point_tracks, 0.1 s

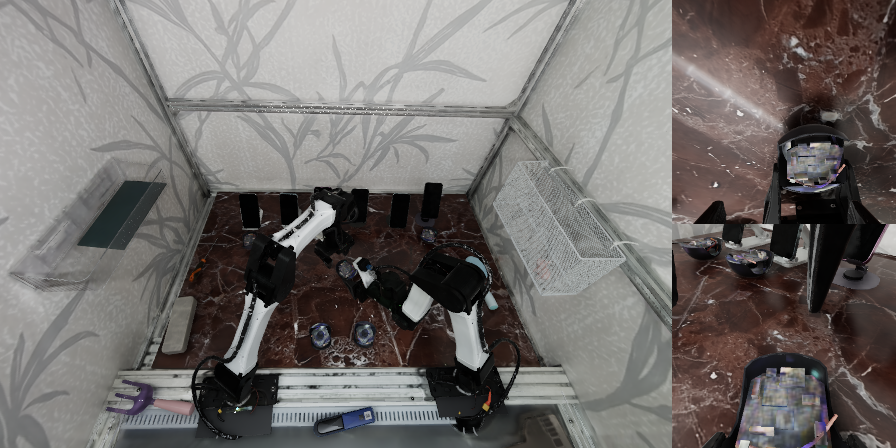R 54 173 934, -67 -34 65, 71 -53 46, 63. L 2 114 895, 10 70 71, 74 -52 42, 68. Camera 854, 3 -63 -78
0: (379.1, 292.5, 0.855)
1: (343.3, 282.3, 0.915)
2: (360.0, 267.4, 0.953)
10: (332.6, 234.0, 0.811)
11: (346.3, 251.1, 0.914)
12: (326.4, 266.7, 0.877)

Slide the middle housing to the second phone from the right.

0: (380.2, 291.0, 0.857)
1: (345.1, 280.0, 0.918)
2: (360.9, 266.3, 0.953)
10: (321.9, 237.5, 0.786)
11: (338.2, 252.6, 0.894)
12: (311.9, 269.9, 0.855)
